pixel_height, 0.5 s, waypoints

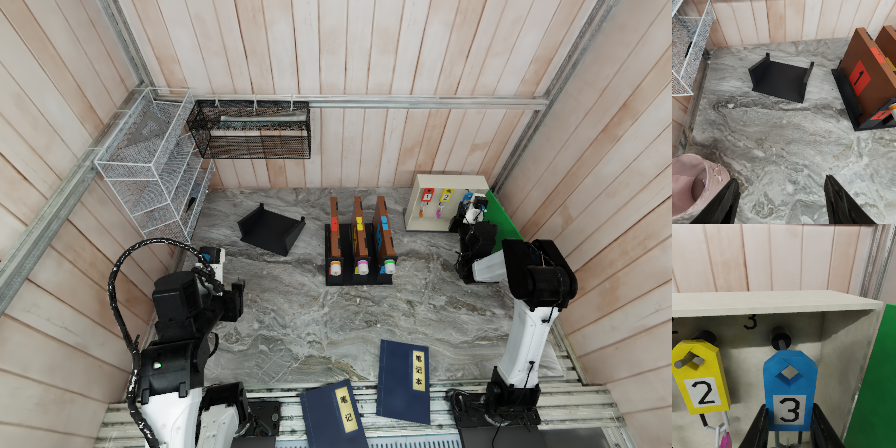R 421 731 658, 17 -1 99, 99 0 -17, 30. L -226 614 320, 5 56 82, 100 0 -6, 60. Camera 878, 1 78 62, 100 -1 0

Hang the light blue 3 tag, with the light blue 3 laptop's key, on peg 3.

R466205150501499500471
